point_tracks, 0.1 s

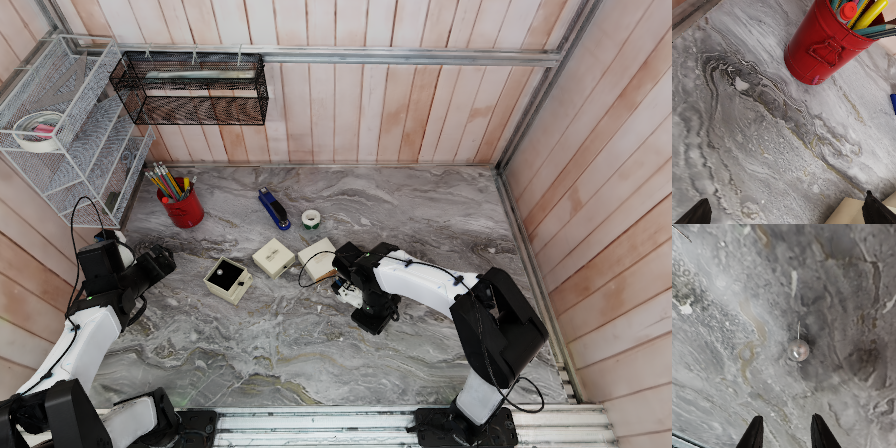R 92 233 858, 8 66 75, 62 -62 48, 30. L -420 92 859, -8 -23 97, 82 -56 -7, 90. Camera 887, 1 -57 -82
0: (376.3, 299.1, 0.768)
1: (370.0, 333.8, 0.846)
2: (382.5, 317.5, 0.870)
10: (128.9, 284.4, 0.742)
11: (171.9, 250.7, 0.855)
12: (134.2, 277.3, 0.862)

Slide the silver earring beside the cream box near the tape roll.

0: (374.0, 292.7, 0.763)
1: (363.0, 323.1, 0.850)
2: (375.6, 306.8, 0.872)
10: (128.9, 284.3, 0.742)
11: (172.3, 250.5, 0.855)
12: (133.9, 277.6, 0.863)
